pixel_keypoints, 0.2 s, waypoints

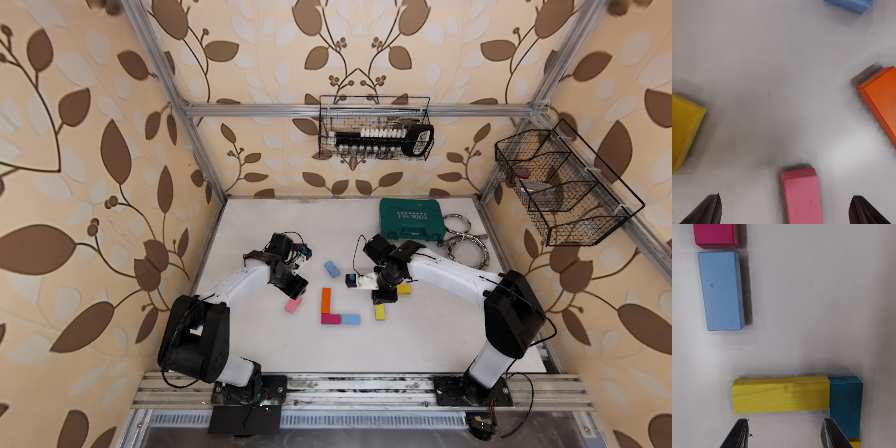R 125 220 855, -20 60 77, 6 -78 62, 39. L -136 197 898, 21 41 89, 78 47 -41, 73. Camera 889, -1 -63 -77

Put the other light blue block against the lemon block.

R569569518556613511554583518 L458561536480593527459567531
